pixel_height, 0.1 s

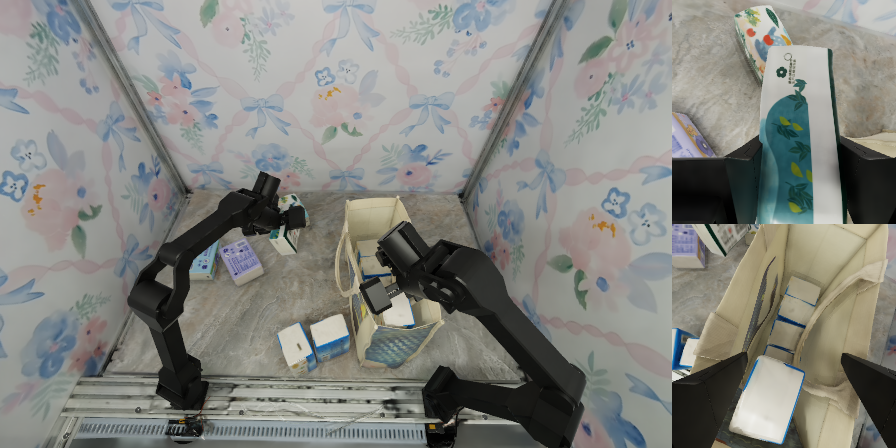R 137 557 312, -10 84 53, 89 -16 43, 86. L -154 702 566, 25 86 46, 96 -27 -2, 39. Camera 867, 1 77 63, 100 -1 0

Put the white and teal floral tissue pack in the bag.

R397268329510486495499 L289222193496495483461
